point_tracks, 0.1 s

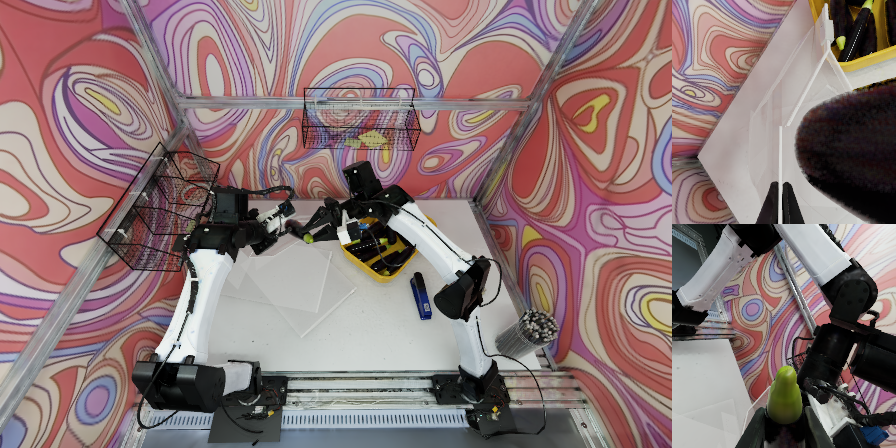R -64 24 648, -85 47 -24, -35 -84 -41, 27. L -173 15 760, 29 -5 95, 56 82 -13, 1. Camera 892, 0 -64 -77
0: (351.7, 210.9, 0.676)
1: (312.9, 242.5, 0.658)
2: (305.0, 225.9, 0.638)
10: (247.3, 233.1, 0.645)
11: (275.5, 232.7, 0.758)
12: (271.4, 226.4, 0.761)

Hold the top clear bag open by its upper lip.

0: (352.2, 212.6, 0.676)
1: (312.7, 243.0, 0.656)
2: (306.0, 228.9, 0.640)
10: (247.3, 233.1, 0.645)
11: (275.4, 232.6, 0.758)
12: (271.5, 226.5, 0.761)
